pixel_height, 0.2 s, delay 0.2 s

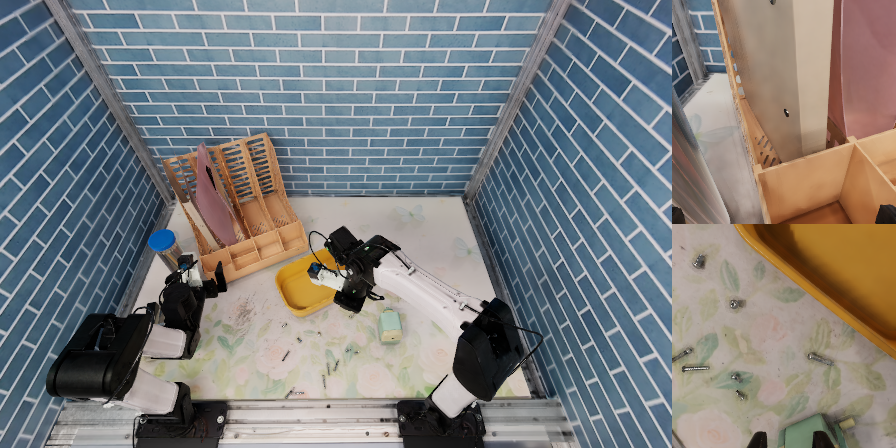R 32 745 360, -17 98 8, 39 -1 92, 25. L -378 783 480, -13 20 97, 99 3 13, 93. Camera 901, 0 77 63, 100 -1 0

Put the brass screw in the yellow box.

R350303104497455490499
